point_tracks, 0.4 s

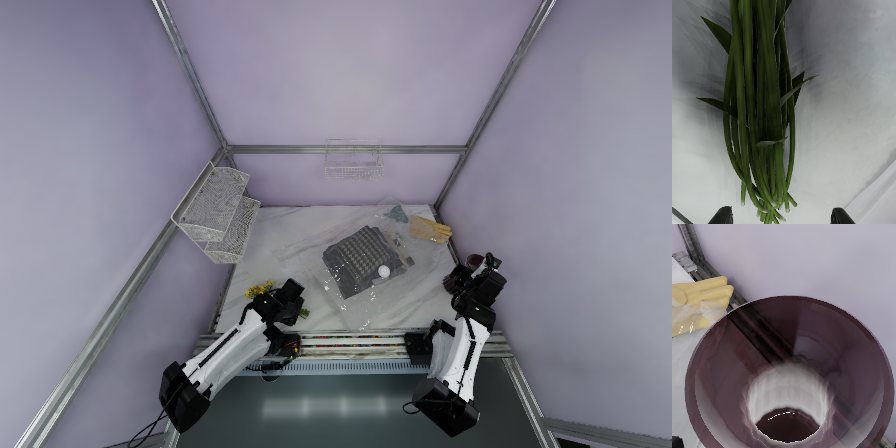R 518 188 746, 55 -24 80, 79 48 -39, 93. L -157 341 800, 15 40 91, 32 -88 33, 45. Camera 901, 0 -63 -78
0: (474.8, 290.5, 0.650)
1: (458.8, 265.8, 0.768)
2: (490.8, 283.3, 0.724)
10: (285.7, 308.7, 0.691)
11: (300.1, 300.8, 0.810)
12: (293.7, 317.4, 0.789)

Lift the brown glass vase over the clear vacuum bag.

0: (476.7, 285.4, 0.661)
1: (461.6, 260.3, 0.776)
2: (493.7, 277.2, 0.732)
10: (281.5, 309.0, 0.656)
11: (296.5, 301.4, 0.776)
12: (289.4, 319.0, 0.752)
